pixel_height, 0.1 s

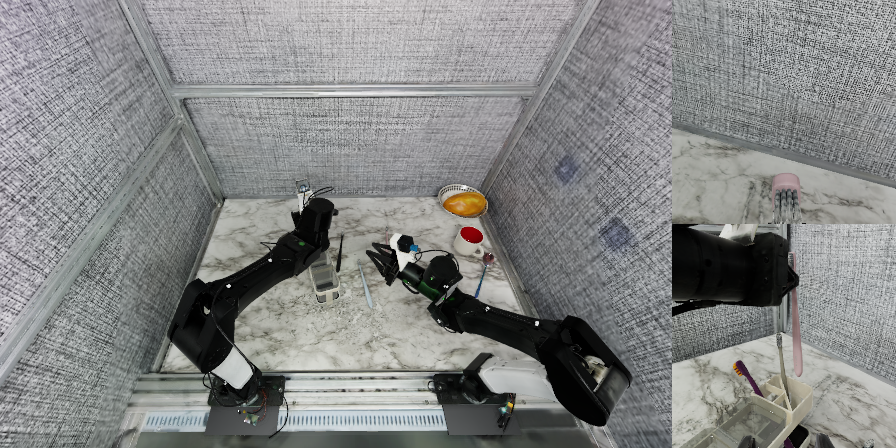R 96 604 417, -79 -5 61, 61 0 79, 26. L -89 567 567, -21 20 96, 96 -12 24, 6. Camera 853, -1 76 65, 100 1 0

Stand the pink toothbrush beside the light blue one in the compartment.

R373250249500500500501 L310211248502500499494
